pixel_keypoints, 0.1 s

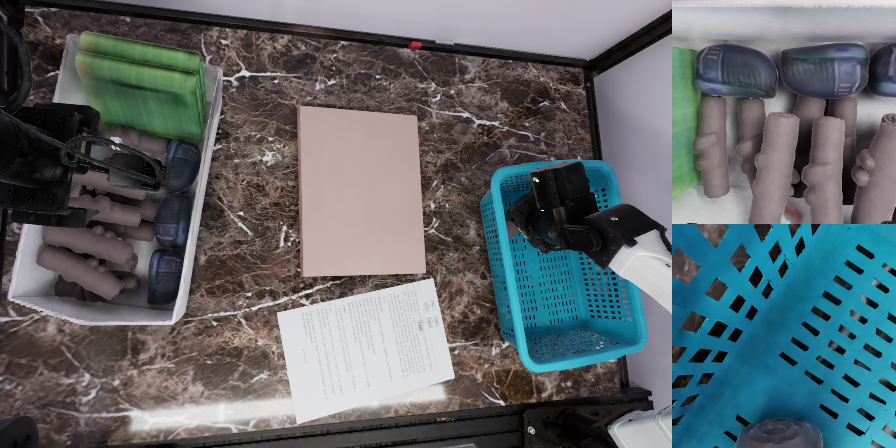R 369 -17 784, 9 -14 99, 66 75 5, 37. L -292 -58 478, 0 6 100, -10 99 -6, 79. Camera 702, 22 -13 -97

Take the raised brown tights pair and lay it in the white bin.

R714500495684481496690493494 L212410517292513503301388515
